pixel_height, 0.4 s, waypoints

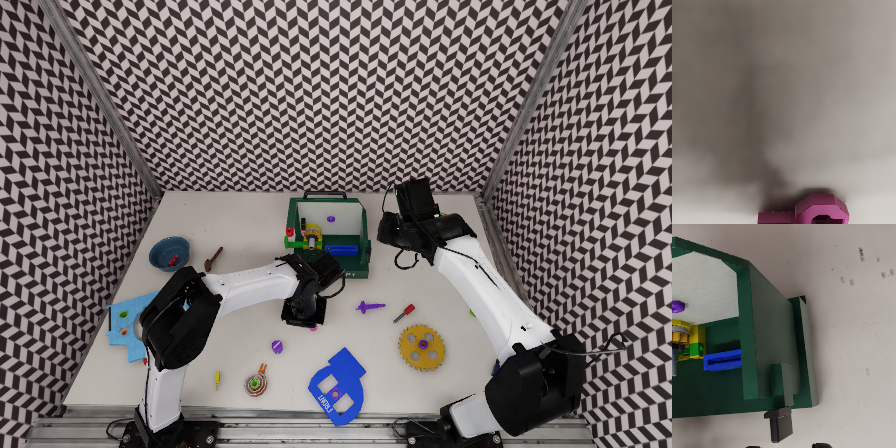R 127 627 495, -18 76 62, 94 31 -11, 20. L -75 843 364, 0 100 1, 99 0 -12, 10. Camera 870, 0 77 64, 100 0 0

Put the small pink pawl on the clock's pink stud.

R390232243500500500501 L305323059501507499490
